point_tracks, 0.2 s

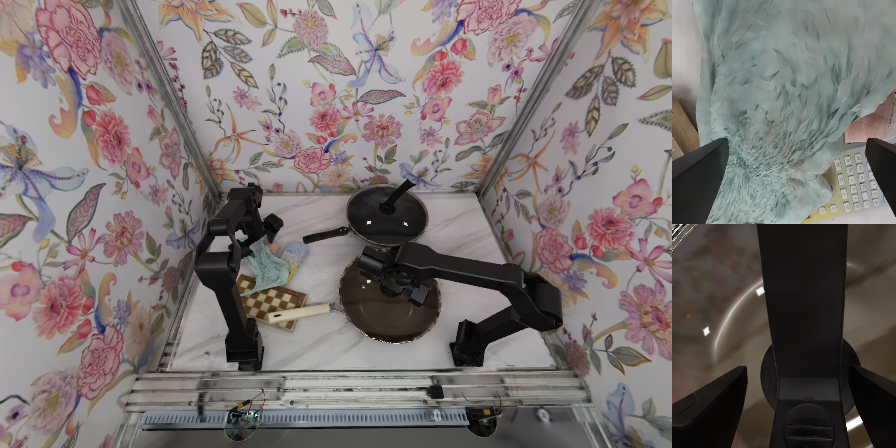R 159 173 823, 5 31 95, 86 46 -20, 54. L -256 83 971, 1 65 76, 64 -59 49, 74. Camera 880, -1 -64 -77
0: (396.7, 278.0, 0.709)
1: (379.1, 276.9, 0.830)
2: (401.8, 289.6, 0.816)
10: (253.7, 225.8, 0.879)
11: (272.1, 239.8, 0.994)
12: (251.1, 257.0, 0.948)

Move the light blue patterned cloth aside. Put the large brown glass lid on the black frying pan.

0: (396.5, 279.4, 0.716)
1: (385.2, 281.8, 0.833)
2: (395.2, 287.4, 0.827)
10: (254.1, 227.6, 0.885)
11: (268.1, 244.9, 0.990)
12: (256.1, 254.8, 0.963)
